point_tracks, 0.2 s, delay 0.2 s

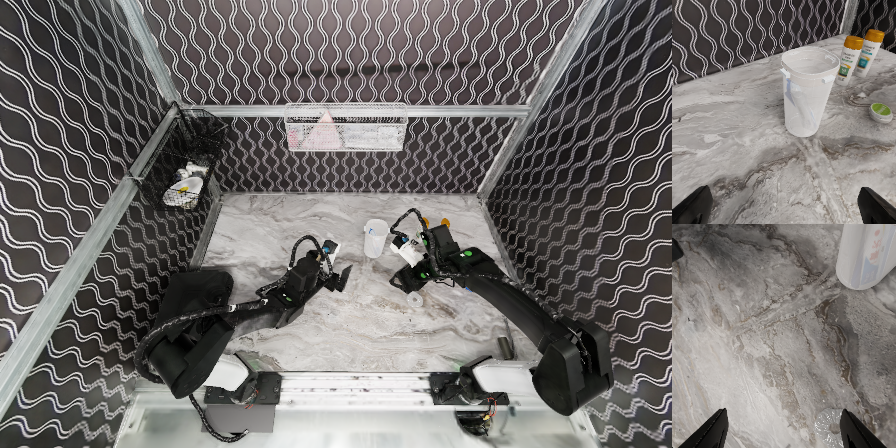R 192 153 826, -46 30 84, 74 -40 55, 69. L 4 112 857, 55 -39 74, 82 45 -37, 93. Camera 886, 0 -63 -78
0: (431.2, 269.4, 0.725)
1: (391.4, 283.8, 0.801)
2: (409.9, 268.5, 0.850)
10: (313.6, 281.6, 0.768)
11: (352.8, 269.9, 0.837)
12: (322.6, 251.5, 0.878)

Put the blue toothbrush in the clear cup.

done
